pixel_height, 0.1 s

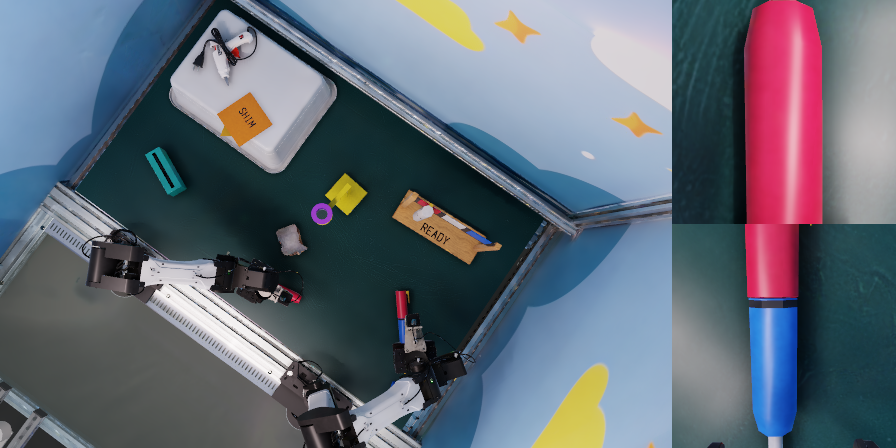R 196 1401 -216, -1 97 26, 100 -1 7, 56. L -182 1455 -62, 34 92 -17, -45 0 -89, 48. Camera 1471, 0 100 7, 100 0 0

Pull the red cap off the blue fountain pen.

R409346070499500502499 L269285015500500500501
